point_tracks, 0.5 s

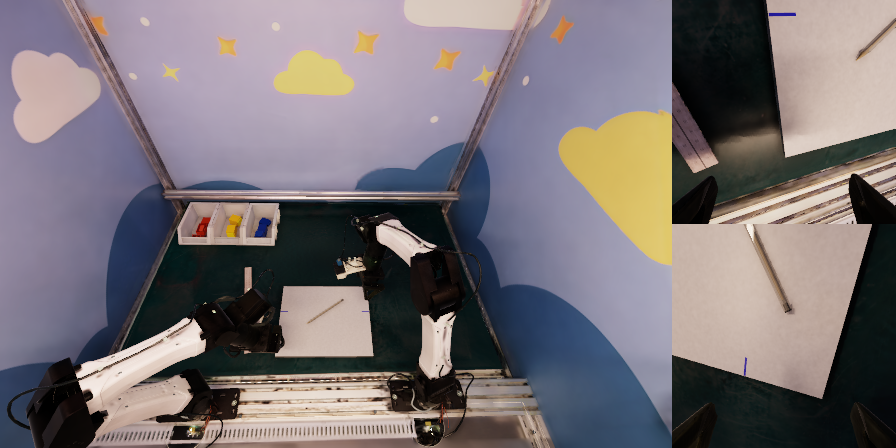R 91 198 918, -18 82 54, -16 -57 81, 95. L -197 332 789, 25 52 82, 97 -9 -24, 95. Camera 891, 3 -67 -74
0: (373.4, 256.9, 0.852)
1: (368.5, 298.6, 0.871)
2: (359.9, 272.3, 0.964)
10: (243.4, 334.0, 0.691)
11: (284.5, 342.7, 0.776)
12: (247.4, 342.5, 0.803)

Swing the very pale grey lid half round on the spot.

0: (364.3, 257.7, 0.863)
1: (362.2, 299.1, 0.882)
2: (358.6, 273.0, 0.978)
10: (268.9, 335.3, 0.683)
11: (304.4, 332.3, 0.788)
12: (267.5, 353.5, 0.779)
